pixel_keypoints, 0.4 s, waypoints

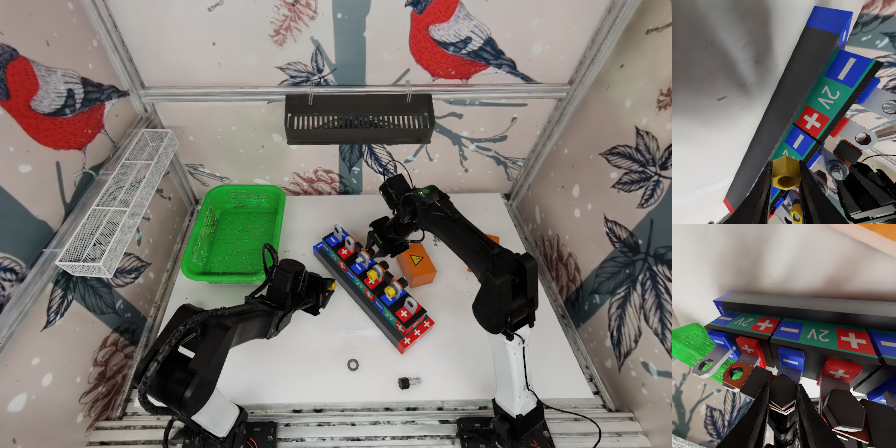R 98 73 899, -43 51 74, 53 81 -25, 24. L -16 167 911, 61 -9 79, 9 -98 -18, 23. Camera 887, 0 -64 -77

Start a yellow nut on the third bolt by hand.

R562508503534537499538546505 L466610503503571466504581467
